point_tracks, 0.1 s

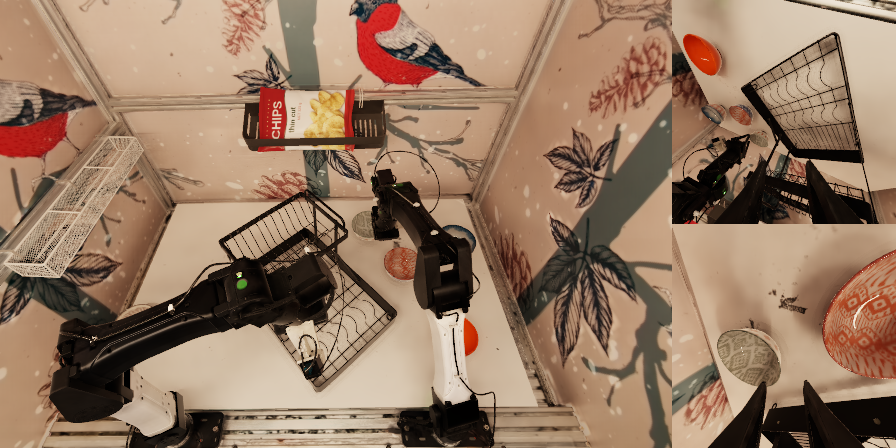R 139 27 983, -1 39 92, 9 92 -39, 38. L -45 184 656, 30 33 90, -92 36 17, 39. Camera 882, -2 -64 -77
0: (387.4, 216.6, 0.872)
1: (379.8, 224.0, 0.994)
2: (382.6, 241.4, 0.971)
10: (289.2, 307.9, 0.549)
11: (301.2, 317.8, 0.661)
12: (327.2, 308.9, 0.651)

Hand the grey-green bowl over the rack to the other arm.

0: (382.2, 216.7, 0.876)
1: (374.6, 224.0, 0.998)
2: (377.9, 241.6, 0.975)
10: (289.2, 307.9, 0.549)
11: (301.1, 317.8, 0.661)
12: (327.3, 308.8, 0.651)
